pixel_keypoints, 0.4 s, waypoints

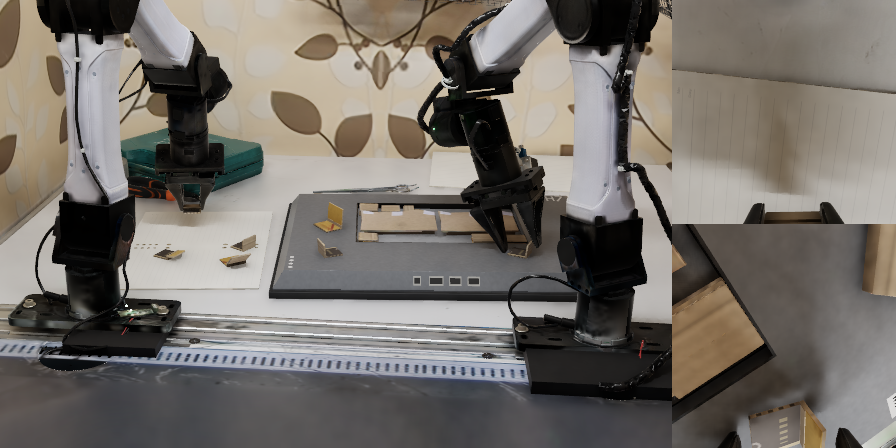R 251 22 1251, 32 93 20, 82 -17 -54, 43. L -225 -35 1430, -6 77 63, 99 -2 12, 26. Camera 534, 0 -93 -37

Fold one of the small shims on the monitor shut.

R648415509665539499685533514 L393340494414442486390439496
